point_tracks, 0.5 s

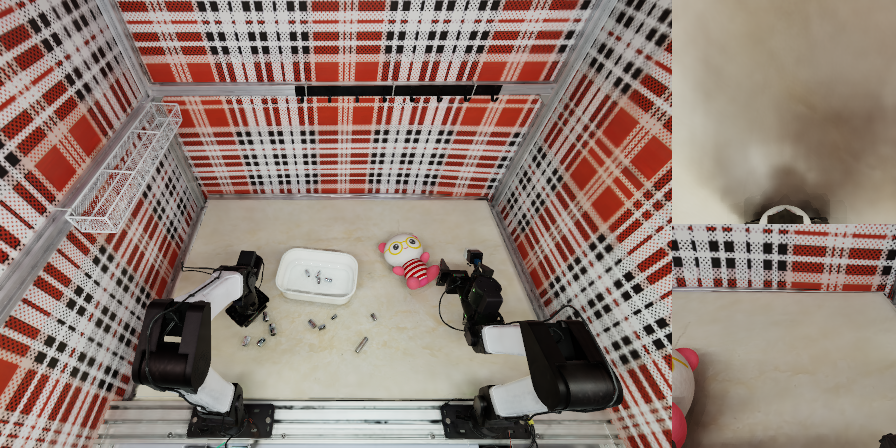R 360 115 906, 7 -61 79, 100 2 -7, 87. L -245 272 906, -7 61 79, 63 -59 51, 19. Camera 886, 0 -64 -77
0: (470.3, 295.9, 0.812)
1: (440.3, 262.9, 0.910)
2: (477.7, 263.9, 0.903)
10: (245.9, 299.8, 0.812)
11: (257.5, 311.9, 0.916)
12: (247.2, 321.8, 0.896)

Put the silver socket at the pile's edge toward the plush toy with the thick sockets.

0: (470.2, 295.9, 0.811)
1: (440.3, 262.9, 0.910)
2: (477.6, 263.9, 0.903)
10: (244.8, 299.2, 0.811)
11: (253.5, 313.0, 0.912)
12: (248.3, 318.0, 0.902)
